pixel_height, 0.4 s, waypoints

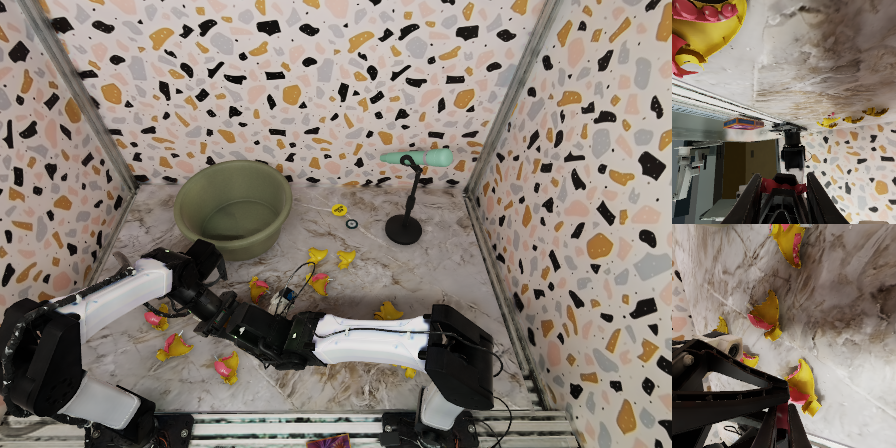R -163 753 315, -51 76 39, 74 62 -24, 8. L -178 756 323, 68 67 -30, 45 -6 89, 31. Camera 876, 2 76 65, 100 -3 0

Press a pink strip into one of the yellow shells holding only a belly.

R250337123500501500515 L244334120500499500469
